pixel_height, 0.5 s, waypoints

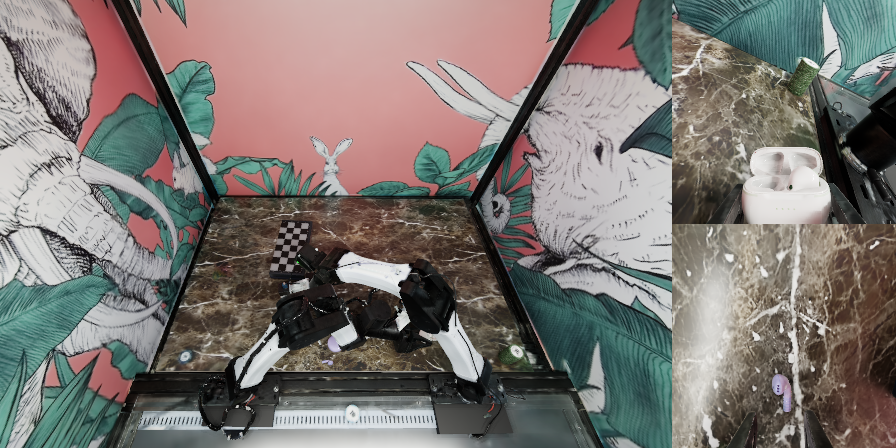R -81 832 362, -38 92 -7, -18 1 98, 29. L 266 824 253, 97 22 -9, 2 -44 -90, 49. Camera 880, 1 77 63, 100 -1 0

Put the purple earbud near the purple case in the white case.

R304306012499500502501 L424335056500500500458
